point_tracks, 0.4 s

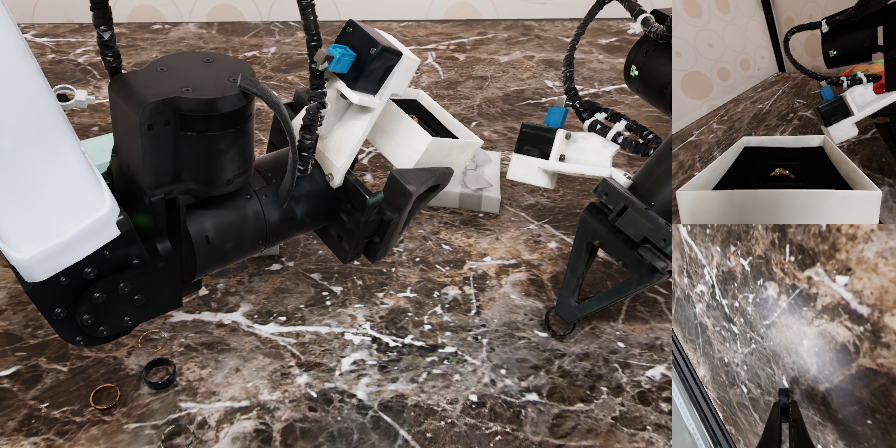R 175 58 500, -54 76 37, 59 2 81, 6. L 50 -54 505, 76 -33 56, 61 66 -44, 69. Camera 397, -1 -76 -65
0: (693.7, 173.8, 0.456)
1: (568.7, 303.9, 0.489)
2: (579.7, 301.4, 0.511)
10: (270.9, 200.2, 0.437)
11: (443.5, 188.6, 0.485)
12: (365.6, 114.9, 0.524)

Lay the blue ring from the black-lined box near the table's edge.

0: (695.0, 169.6, 0.454)
1: (567.0, 300.7, 0.483)
2: (582.1, 297.6, 0.513)
10: (271.0, 200.1, 0.437)
11: (441.8, 187.0, 0.486)
12: (367.1, 116.3, 0.523)
